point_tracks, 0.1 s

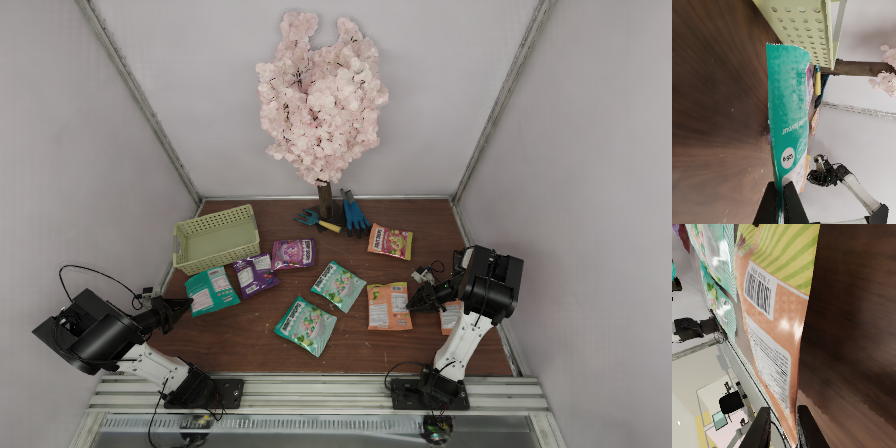R 236 261 853, -81 50 31, 58 57 58, 20. L -448 239 830, 63 -26 73, 25 -83 -50, 5. Camera 871, -2 -65 -76
0: (447.3, 291.2, 0.815)
1: (408.7, 304.6, 0.841)
2: (414.1, 309.7, 0.865)
10: (143.9, 323.3, 0.742)
11: (188.9, 299.7, 0.824)
12: (189.1, 305.3, 0.836)

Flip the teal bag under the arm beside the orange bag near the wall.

0: (450.9, 290.6, 0.822)
1: (409.9, 296.9, 0.859)
2: (417.2, 304.1, 0.892)
10: (144.0, 323.4, 0.742)
11: (188.9, 300.3, 0.825)
12: (189.1, 304.8, 0.835)
